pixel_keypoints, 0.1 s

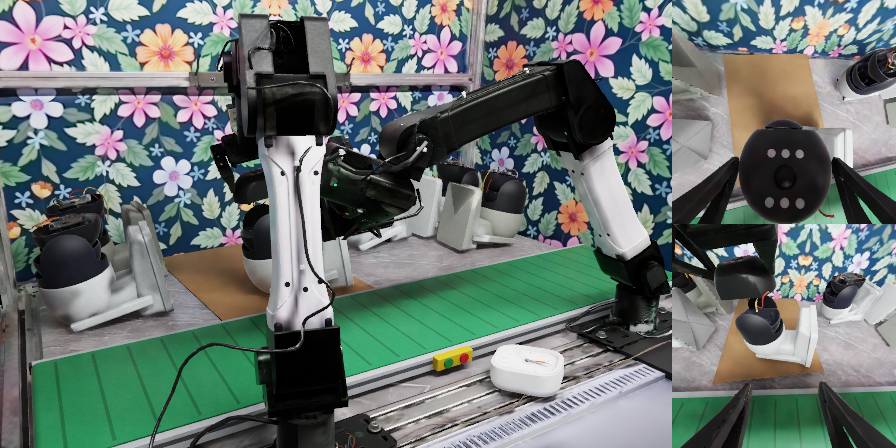R 1 -6 881, -39 19 90, 88 -20 42, 70. L -140 -84 979, -8 60 79, 90 -29 32, 92. Camera 411, 1 -96 -27

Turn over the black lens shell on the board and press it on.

R538477508487503519534485507 L421360506449424503394445506
